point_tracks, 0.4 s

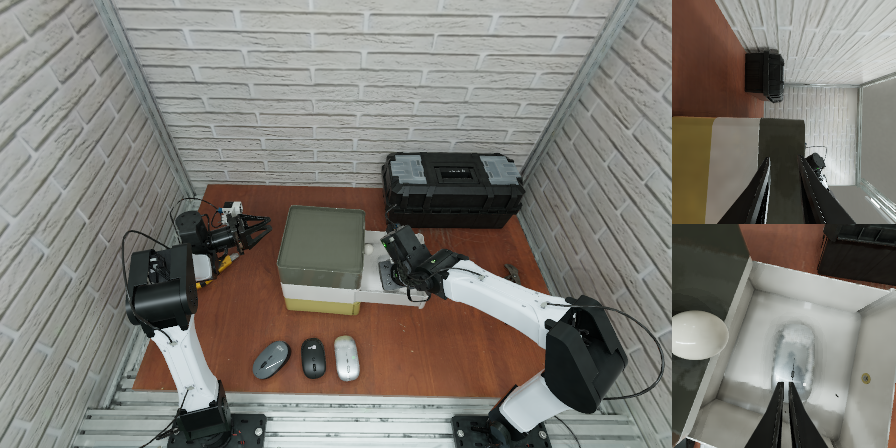R 141 121 862, -15 11 98, 98 -14 16, 4. L -186 3 898, 91 -31 28, 0 -66 -75, 30. Camera 880, 1 -64 -77
0: (408.5, 273.0, 0.744)
1: (387.1, 272.4, 0.860)
2: (396.0, 270.9, 0.864)
10: (220.0, 239.7, 0.865)
11: (264.1, 218.7, 0.880)
12: (267.0, 231.2, 0.917)

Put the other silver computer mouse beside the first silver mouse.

0: (409.6, 272.3, 0.745)
1: (390.3, 270.5, 0.863)
2: (398.9, 269.0, 0.865)
10: (220.0, 239.7, 0.865)
11: (264.1, 218.7, 0.880)
12: (266.9, 231.1, 0.917)
